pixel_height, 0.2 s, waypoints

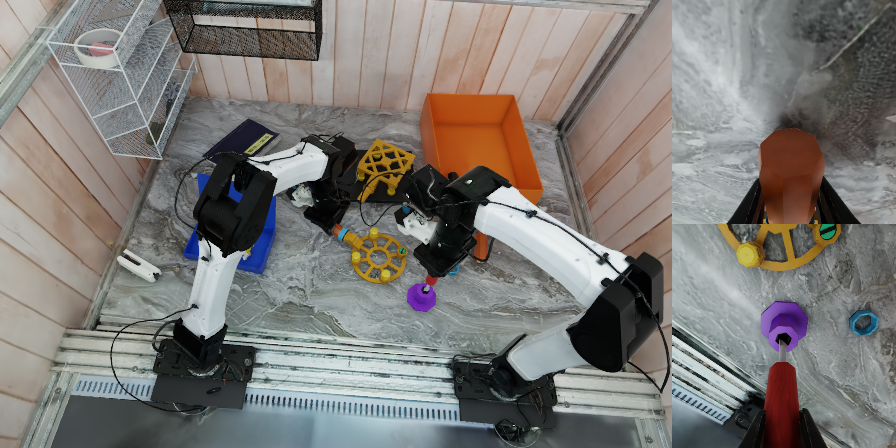R 206 739 349, 1 100 -3, 76 1 65, 22. L 2 869 523, 14 99 -10, 56 0 83, 30. Camera 894, 1 85 52, 100 -1 0

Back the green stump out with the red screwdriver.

R436269152502500502494 L332226025500500500470
